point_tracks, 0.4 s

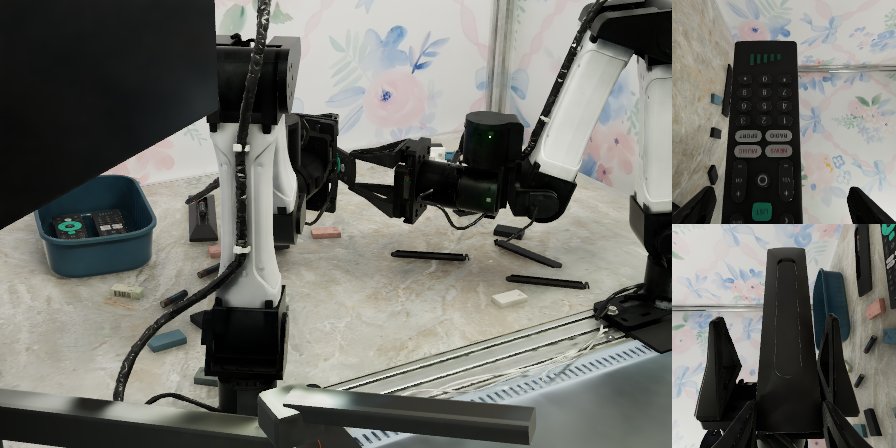R 32 -71 1334, -92 -17 34, -2 91 41, 43. L -8 -103 1378, 38 -39 84, 1 -91 -42, 84. Camera 639, 1 -92 -40
0: (445.6, 185.3, 1.293)
1: (360.2, 149.0, 1.321)
2: (359.0, 192.9, 1.347)
10: (294.5, 180.0, 1.277)
11: (330.9, 114.2, 1.356)
12: (330.2, 184.3, 1.400)

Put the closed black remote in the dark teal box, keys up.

0: (445.9, 185.6, 1.294)
1: (361.2, 152.7, 1.327)
2: (360.2, 188.7, 1.348)
10: (292.6, 184.7, 1.279)
11: (328.0, 120.2, 1.361)
12: (327.4, 190.8, 1.402)
